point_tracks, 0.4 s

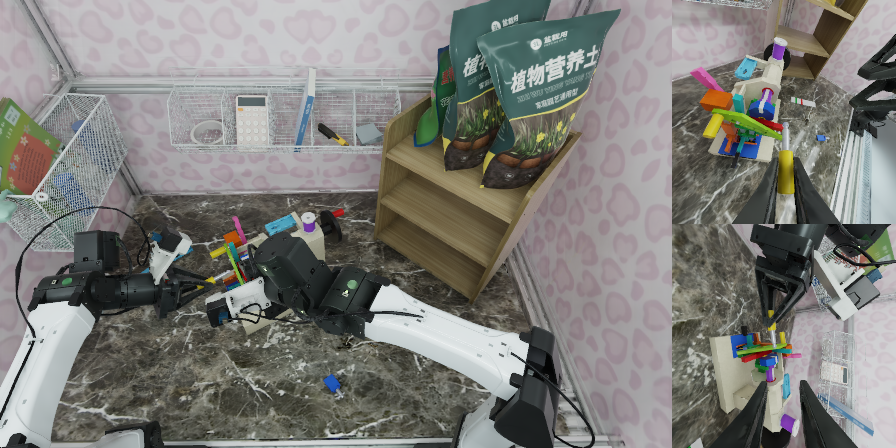R -154 88 675, -68 -7 73, -22 -93 -29, 34. L -251 114 731, 79 1 61, 56 41 -72, 13. Camera 879, -1 -64 -77
0: (288.7, 286.8, 0.588)
1: (252.7, 287.5, 0.683)
2: (244.1, 260.2, 0.668)
10: (134.5, 289.9, 0.658)
11: (207.1, 288.4, 0.719)
12: (201.8, 279.3, 0.743)

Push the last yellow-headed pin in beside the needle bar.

0: (285.8, 301.9, 0.599)
1: (247.9, 293.5, 0.692)
2: (249.3, 264.9, 0.682)
10: (132.5, 295.7, 0.697)
11: (199.4, 291.1, 0.770)
12: (196.3, 284.2, 0.782)
